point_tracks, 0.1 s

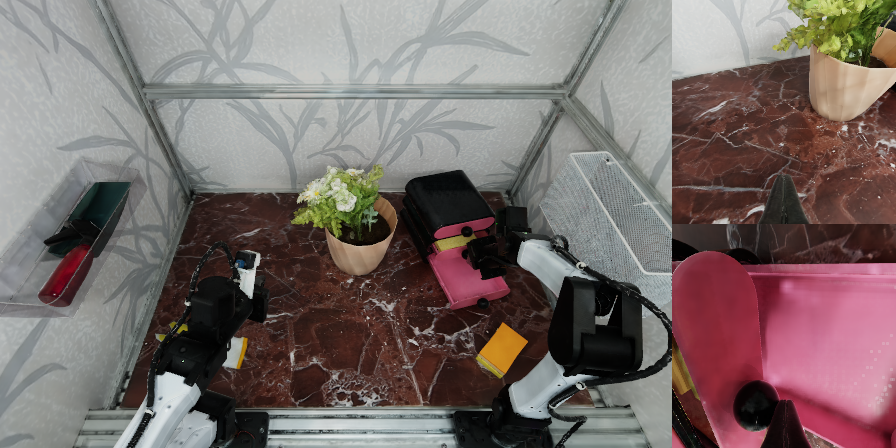R 369 102 939, -15 23 96, 23 96 -19, 0. L -168 128 771, 27 -38 88, 95 23 -20, 0. Camera 882, 0 -64 -77
0: (497.1, 255.2, 0.824)
1: (469.7, 257.8, 0.941)
2: (471.9, 264.9, 0.938)
10: (232.2, 313.9, 0.665)
11: (265.1, 282.3, 0.769)
12: (257.0, 280.0, 0.773)

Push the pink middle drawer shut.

0: (490.5, 242.7, 0.843)
1: (464.8, 244.4, 0.961)
2: (466.7, 251.3, 0.959)
10: (232.3, 314.0, 0.665)
11: (265.1, 282.3, 0.769)
12: (257.0, 280.0, 0.773)
